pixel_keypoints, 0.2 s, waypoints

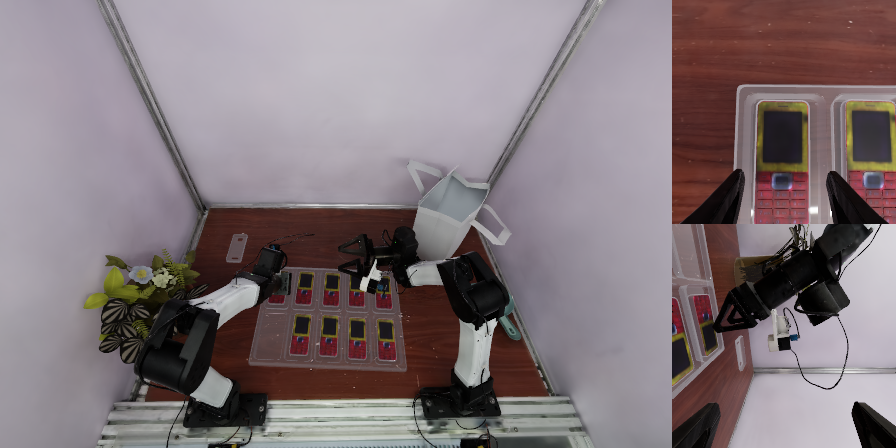R 20 105 860, -99 8 -7, 0 -66 -75, 94. L -190 188 939, 1 14 99, 100 4 -2, 60. Camera 903, 3 -65 -76

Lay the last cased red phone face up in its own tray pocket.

R546548500506569504507535496 L430571438451566446429565447
